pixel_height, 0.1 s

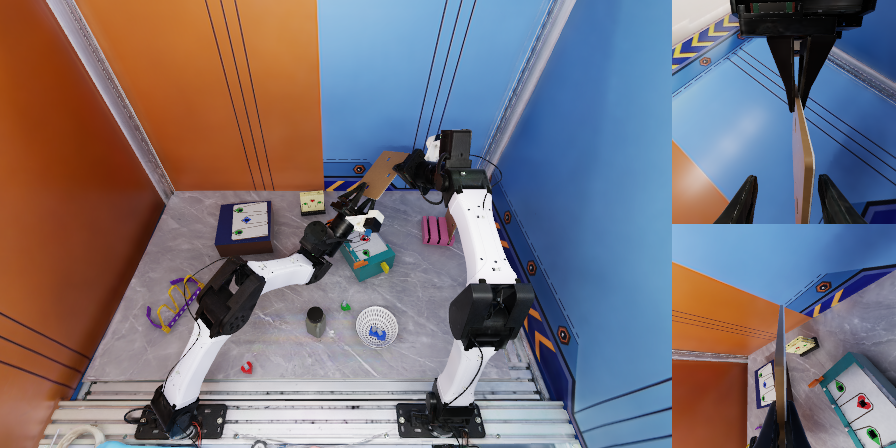R 163 529 643, -49 47 74, 63 77 -8, 5. L 83 577 605, 60 -45 66, 63 77 -5, 43. Camera 879, 0 76 65, 100 0 0

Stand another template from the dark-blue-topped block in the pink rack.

R398168354502500500495 L367193303501500499501
